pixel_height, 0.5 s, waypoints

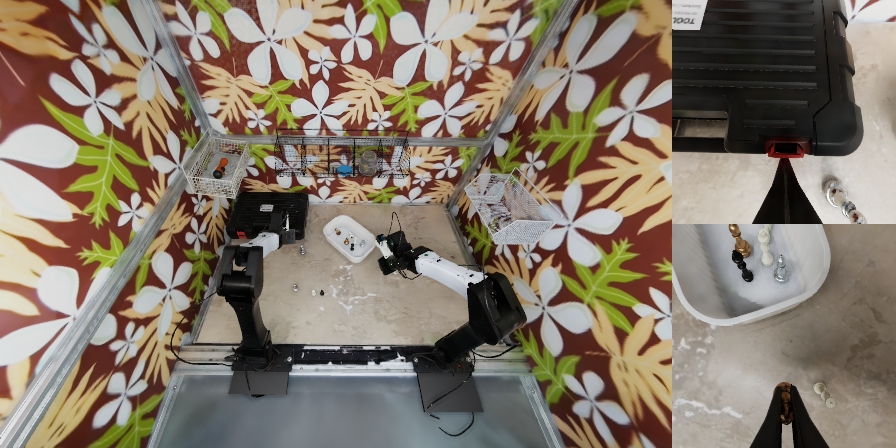R 207 815 446, -19 90 40, 90 0 43, 11. L -218 832 598, -1 79 61, 100 0 1, 0. Camera 895, 1 78 63, 100 -1 0

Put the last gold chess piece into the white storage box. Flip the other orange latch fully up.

R384263087501500501489 L288234061498501500500
